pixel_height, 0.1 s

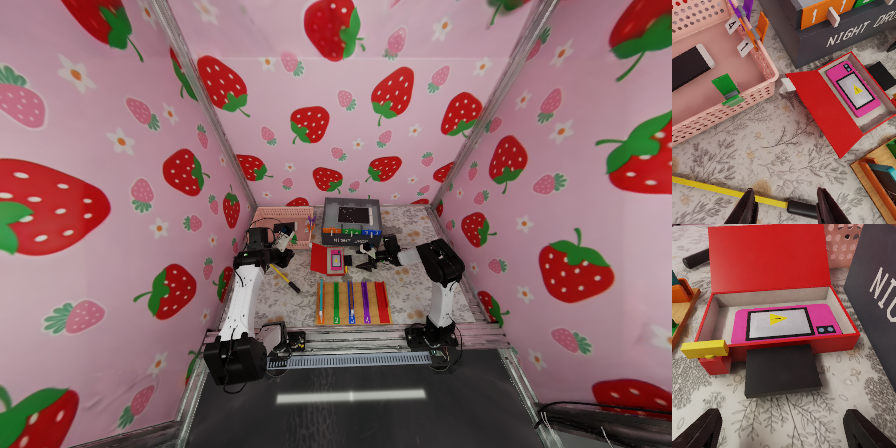R 116 860 471, -92 38 7, 8 2 100, 82. L -199 685 404, 30 77 56, 88 0 -48, 40. Camera 893, 0 77 63, 100 0 0

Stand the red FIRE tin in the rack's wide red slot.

R357259031501498503501 L288253208500500500501
